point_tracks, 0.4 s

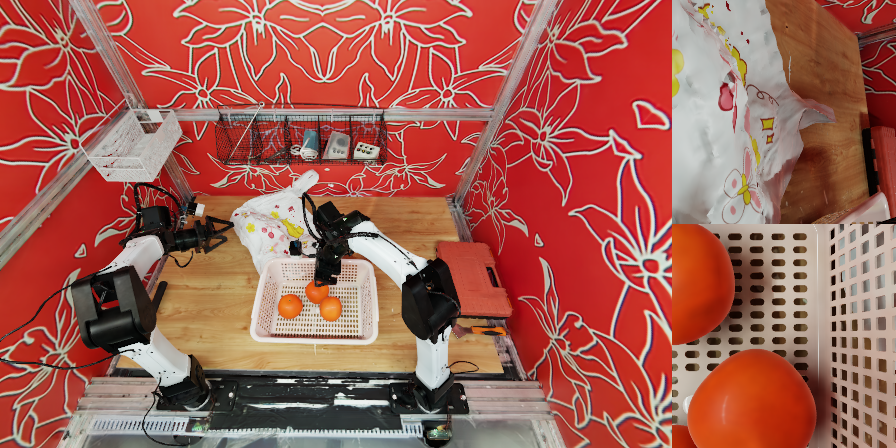R -50 137 841, -41 58 70, 3 -76 65, 91. L -343 26 879, 77 -16 62, 49 -46 -74, 92. Camera 871, 0 -65 -76
0: (335.7, 249.1, 0.757)
1: (317.7, 286.9, 0.805)
2: (320.4, 254.3, 0.877)
10: (183.1, 239.9, 0.805)
11: (229.6, 224.0, 0.837)
12: (222.2, 240.0, 0.920)

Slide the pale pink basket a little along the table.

0: (345.8, 238.4, 0.781)
1: (323.9, 276.9, 0.814)
2: (326.3, 247.5, 0.895)
10: (183.1, 239.9, 0.805)
11: (229.6, 224.0, 0.838)
12: (222.2, 240.0, 0.920)
